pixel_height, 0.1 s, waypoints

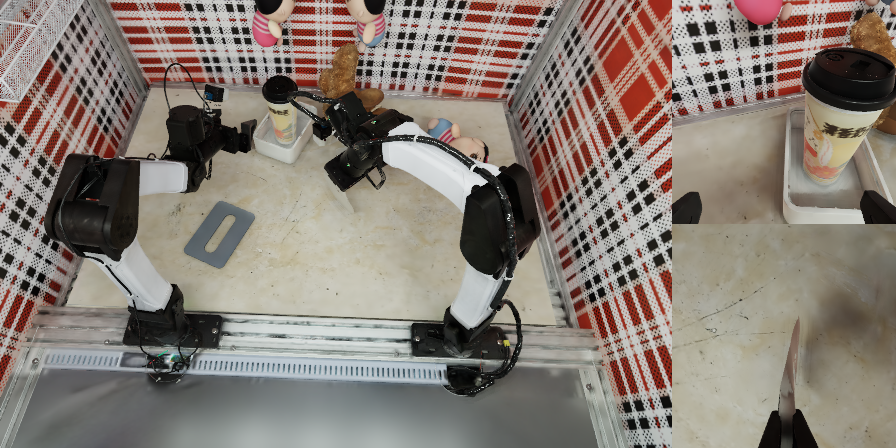R 25 704 518, -26 92 28, 74 0 67, 8. L -227 690 680, 34 29 89, 93 0 -36, 91. Camera 852, 2 87 49, 100 -2 0

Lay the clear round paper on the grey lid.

R288178144509484509494 L184126168472470506501
